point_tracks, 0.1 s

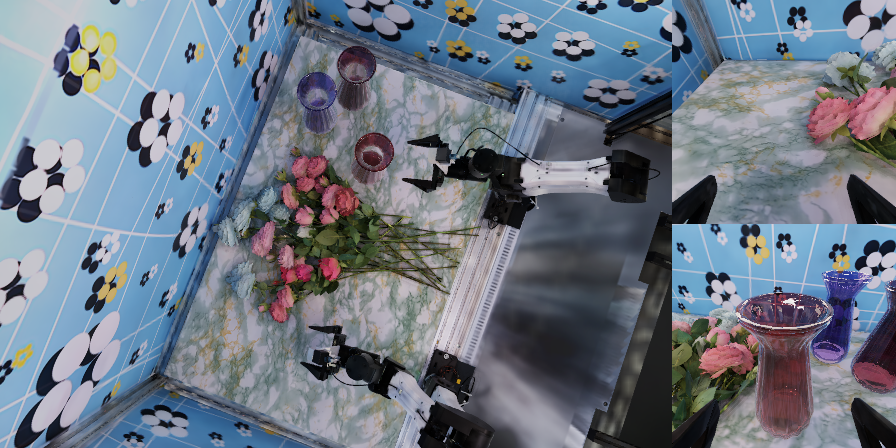R 191 -161 1044, -98 -15 16, 16 -99 6, 93. L -72 332 1108, -92 -17 37, 22 -97 12, 93. Camera 1210, 0 -6 -100
0: (457.7, 167.4, 1.025)
1: (406.7, 182.8, 1.041)
2: (413.4, 140.0, 1.047)
10: (350.3, 358.2, 1.064)
11: (314.3, 325.1, 1.115)
12: (304.8, 366.5, 1.101)

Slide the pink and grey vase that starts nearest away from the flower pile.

0: (455.2, 167.0, 1.024)
1: (404.2, 182.4, 1.040)
2: (410.9, 139.6, 1.047)
